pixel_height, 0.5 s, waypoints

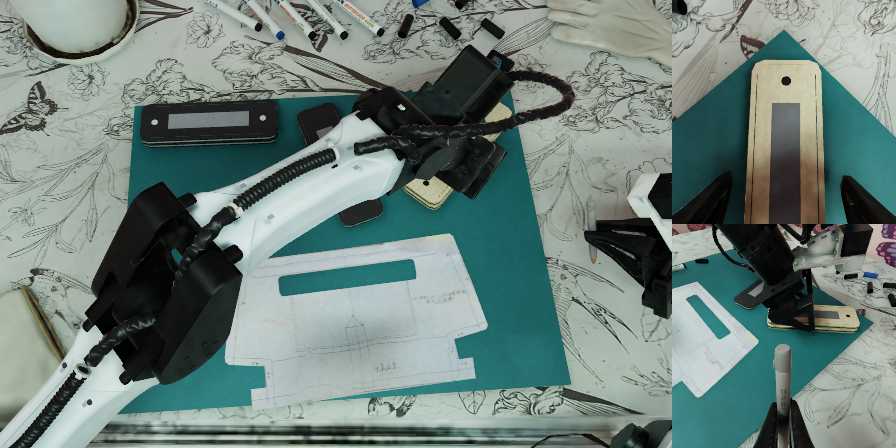R 279 604 244, -71 47 52, 59 -1 81, 8. L 152 679 392, 37 82 44, 77 0 -63, 77. Camera 712, 0 92 39, 100 0 0

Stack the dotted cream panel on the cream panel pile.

R600235108500500500492 L459121083506490492501
